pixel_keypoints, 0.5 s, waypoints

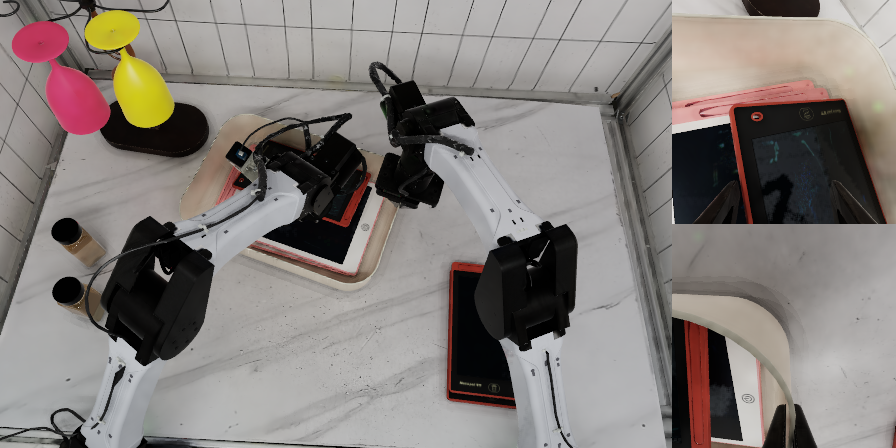R 113 -39 909, -9 39 92, 94 33 -5, 3. L -113 -69 918, -43 -19 88, 55 -83 9, 60. Camera 877, 1 -43 -90

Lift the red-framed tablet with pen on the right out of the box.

R577424498556477494566481495 L464454495451400486434457503
